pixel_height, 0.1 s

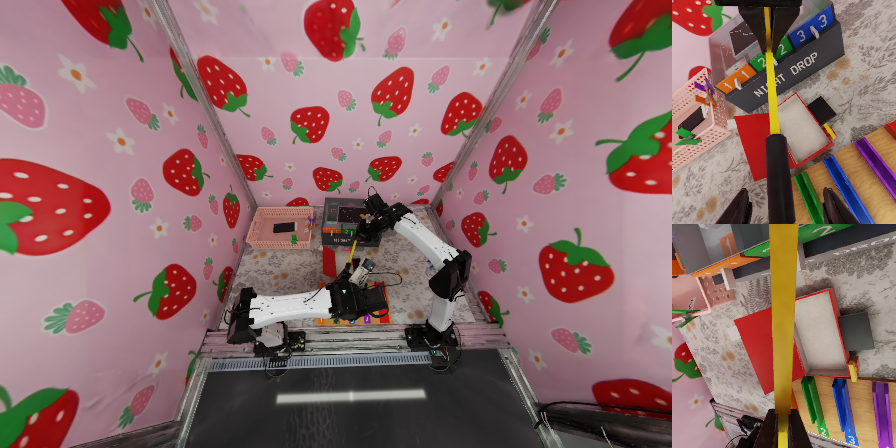R 95 676 472, -47 87 16, 83 49 -26, 9. L 53 652 293, 6 58 81, 83 43 -37, 48. Camera 893, 0 77 63, 100 0 0

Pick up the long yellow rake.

R357239215500500500491 L350275241500500500501
